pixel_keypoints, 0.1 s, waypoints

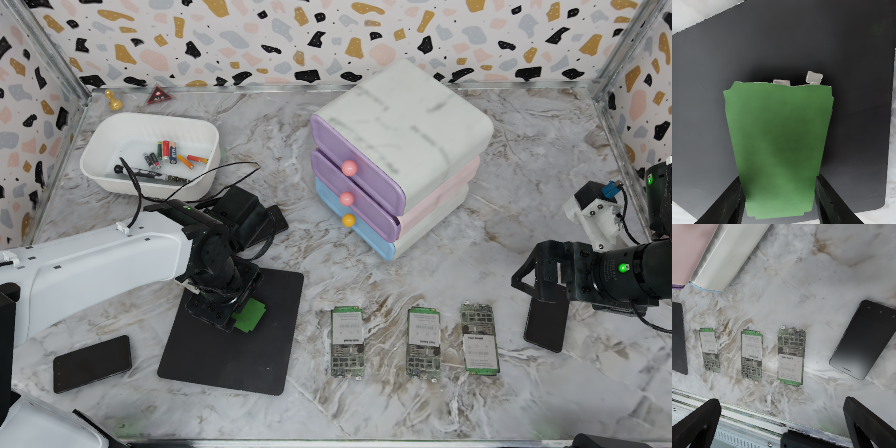R 275 79 558, -32 23 92, 94 19 28, 88. L -160 134 698, 3 51 86, 44 -78 44, 50. Camera 697, -2 -50 -87

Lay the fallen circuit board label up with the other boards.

R770575505638567417681611489 L366583377425600375415625414
